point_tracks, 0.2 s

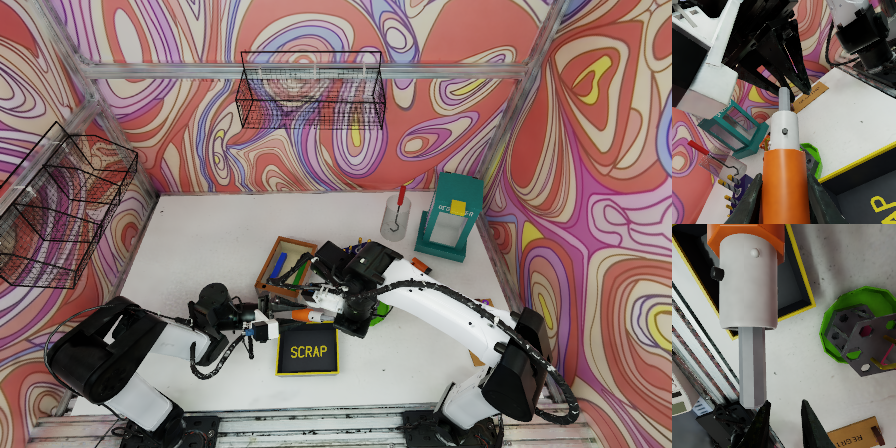R 37 216 730, -6 60 80, 36 -74 57, 24. L -80 204 760, 100 -3 5, 3 100 3, 28. Camera 874, 0 -64 -77
0: (359.3, 300.5, 0.634)
1: (349.6, 332.6, 0.718)
2: (356.2, 314.4, 0.743)
10: (246.8, 316.8, 0.754)
11: (300.9, 324.9, 0.760)
12: (300.2, 304.1, 0.759)

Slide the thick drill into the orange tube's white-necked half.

0: (356.6, 297.1, 0.625)
1: (340.4, 329.5, 0.707)
2: (347.4, 311.1, 0.734)
10: (247.3, 318.2, 0.758)
11: (301.0, 320.4, 0.768)
12: (300.8, 311.6, 0.768)
